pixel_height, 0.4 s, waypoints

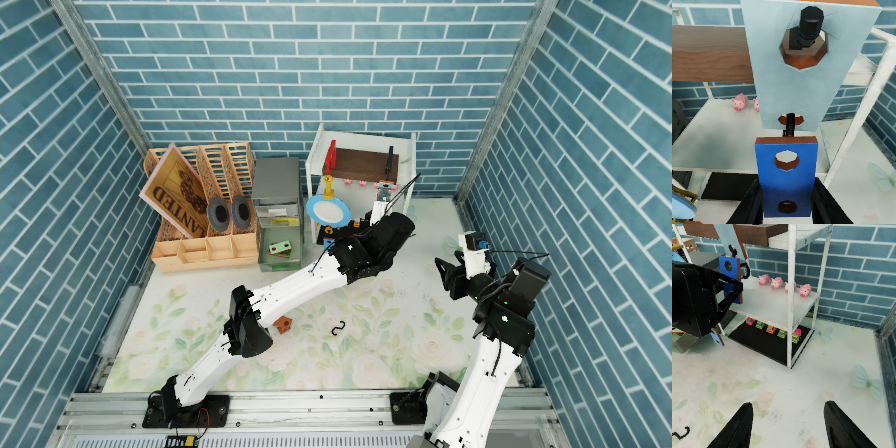R 265 596 388, -32 35 88, 94 0 34, 52. L 120 596 530, 13 27 95, 99 -4 -12, 34. Camera 894, 0 77 64, 100 -1 0

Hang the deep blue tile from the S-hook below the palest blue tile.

R449259298500500500501 L381221267498500503494
